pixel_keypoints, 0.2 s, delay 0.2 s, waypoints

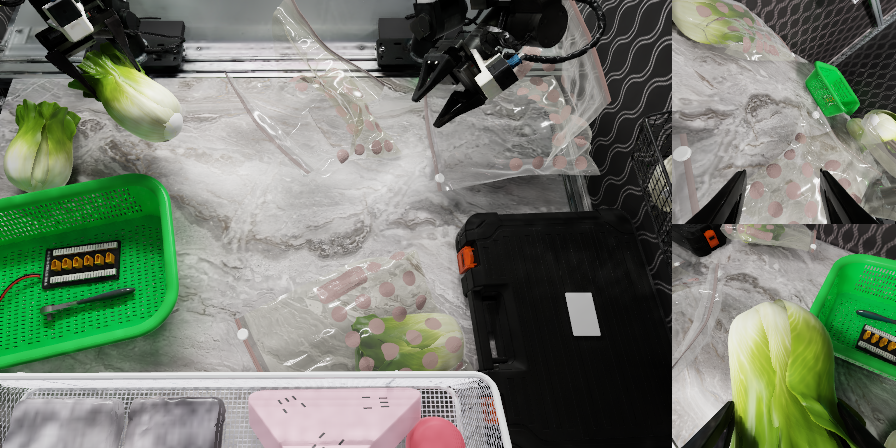R -341 -225 659, 53 79 31, -77 60 -21, 70. L 151 -186 686, -65 76 6, -68 -55 -49, 58. Camera 716, 0 -38 -92

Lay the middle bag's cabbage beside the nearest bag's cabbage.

R225165524280281510229297528 L645247457596316402621369437
